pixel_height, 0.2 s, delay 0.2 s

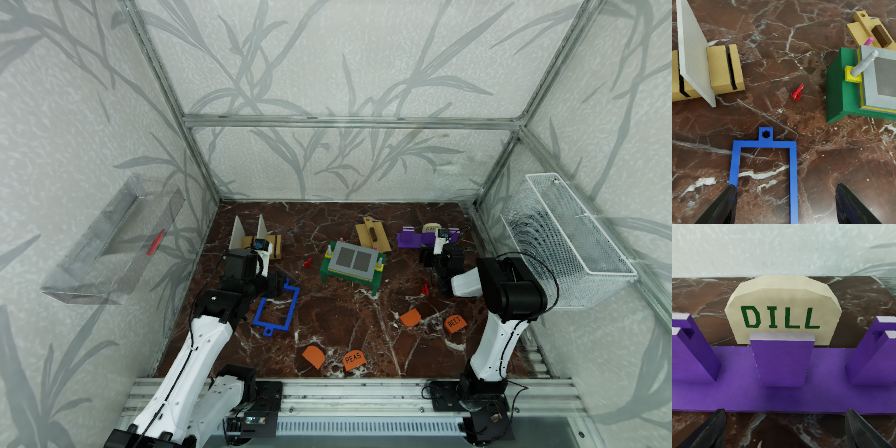R 367 837 587, 4 41 91, 100 -2 -4, 76. L -175 695 383, 21 71 67, 98 -13 -18, 64. Camera 886, 1 77 64, 100 -1 0

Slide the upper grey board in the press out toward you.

R439251106475485492501 L305278179523459441501
